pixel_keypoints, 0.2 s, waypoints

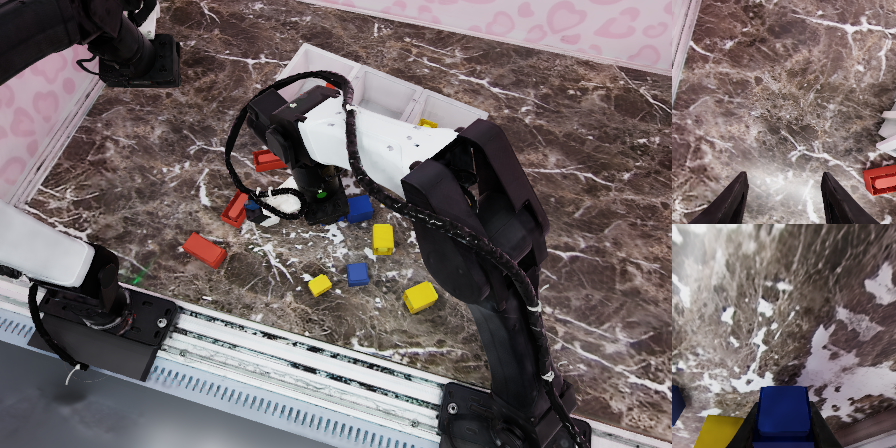R -14 -21 762, 12 38 92, -27 -88 40, 31. L -279 -228 733, -1 4 100, 100 -2 1, 51. Camera 714, 1 -43 -90

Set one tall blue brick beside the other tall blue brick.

R484435527497495529494480514 L291237500348284500300285500
